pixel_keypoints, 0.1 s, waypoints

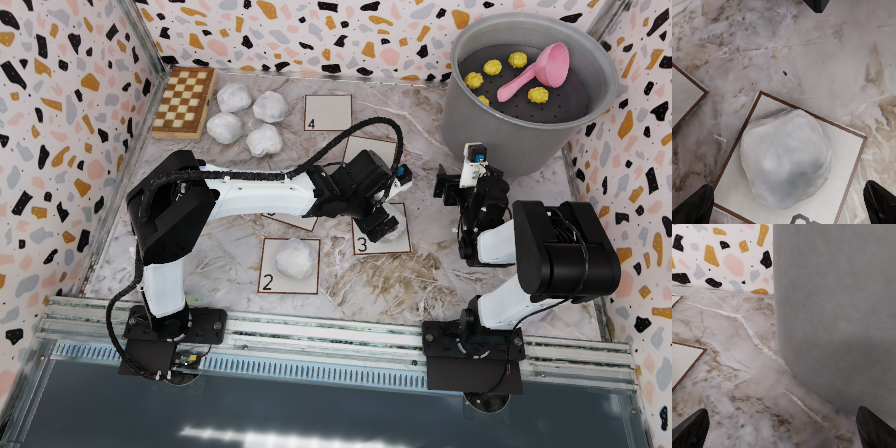R 285 -126 894, 3 -73 68, 100 -3 -8, 92. L 99 -28 863, 53 11 84, 48 78 -40, 91. Camera 844, 0 -46 -89

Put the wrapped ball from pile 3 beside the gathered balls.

L520469511562513509533452511
